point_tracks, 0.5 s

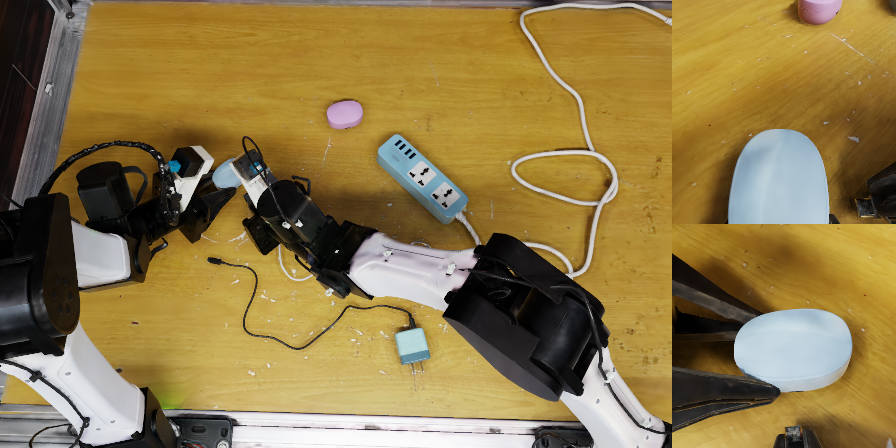R -129 -39 830, -60 -38 70, 74 -60 31, 9. L -181 -62 843, 66 -46 59, 69 68 -24, 38. Camera 793, -1 -33 -95
0: (295.5, 228.7, 0.746)
1: (245.0, 203.9, 0.825)
2: (259.8, 192.9, 0.834)
10: (154.2, 219.3, 0.772)
11: (232.2, 197.1, 0.836)
12: (208.5, 172.4, 0.850)

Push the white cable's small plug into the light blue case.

0: (299.5, 234.8, 0.762)
1: (251.3, 209.2, 0.843)
2: (262.7, 200.6, 0.850)
10: (154.1, 219.2, 0.772)
11: (230.7, 195.6, 0.837)
12: (209.9, 173.9, 0.850)
